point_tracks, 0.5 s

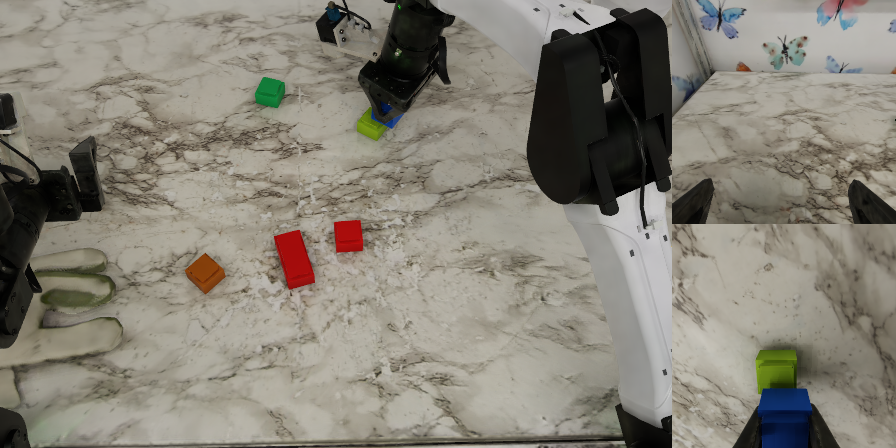R 67 -150 848, -13 44 89, 55 -71 44, 31. L -324 -82 744, -4 -67 74, 100 -4 3, 91. Camera 697, 0 -52 -86
0: (410.9, 41.1, 0.741)
1: (378.4, 118.6, 0.837)
2: (399.0, 93.5, 0.859)
10: (12.2, 222.5, 0.655)
11: (96.1, 148.6, 0.745)
12: (-4.4, 151.8, 0.742)

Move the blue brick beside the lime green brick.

0: (407.4, 44.8, 0.740)
1: (377.5, 119.3, 0.837)
2: (393.7, 99.5, 0.855)
